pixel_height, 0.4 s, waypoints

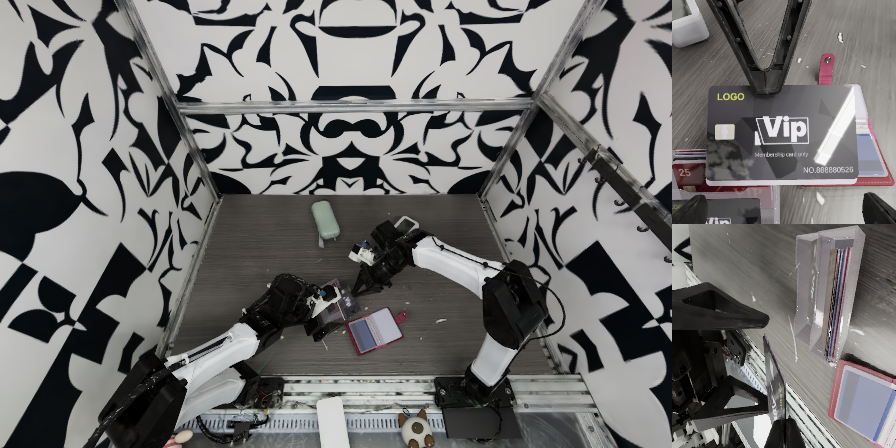R 57 754 352, -66 69 -28, 64 72 27, 1. L -9 789 315, 78 53 32, 37 1 -93, 90. Camera 896, 0 78 62, 100 0 0

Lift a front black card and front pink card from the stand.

R356293141500500499499 L337306118500500499501
